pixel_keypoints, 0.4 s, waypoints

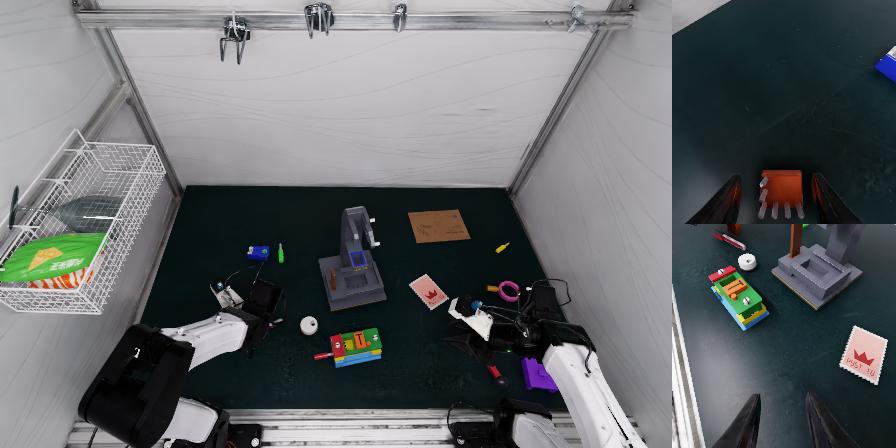R 260 243 783, -69 14 71, 46 -68 58, 35. L -260 229 900, -49 4 87, 74 -51 44, 58. Camera 877, 1 -64 -77

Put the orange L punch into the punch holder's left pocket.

R672670502613681499619645503 L413648502415619504386650501
